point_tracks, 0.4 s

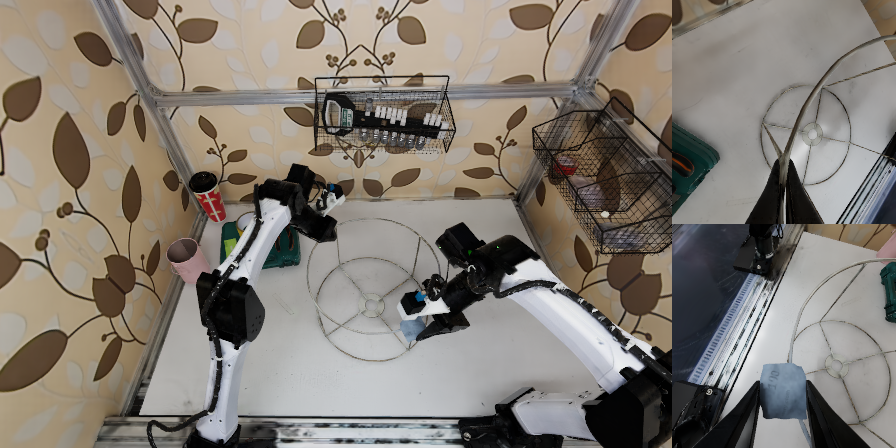R 164 208 688, -59 66 47, -32 -72 61, 43. L -12 33 885, 53 40 75, 70 30 -65, 3. Camera 879, -4 -66 -75
0: (460.9, 292.4, 0.632)
1: (423.6, 340.0, 0.669)
2: (409.0, 311.9, 0.707)
10: (304.4, 217.5, 0.795)
11: (334.6, 237.9, 0.878)
12: (328.6, 235.1, 0.892)

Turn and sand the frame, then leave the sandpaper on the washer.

0: (459.6, 287.1, 0.639)
1: (417.4, 321.2, 0.698)
2: (413.3, 312.3, 0.709)
10: (304.4, 217.2, 0.795)
11: (334.6, 237.5, 0.878)
12: (329.4, 235.1, 0.891)
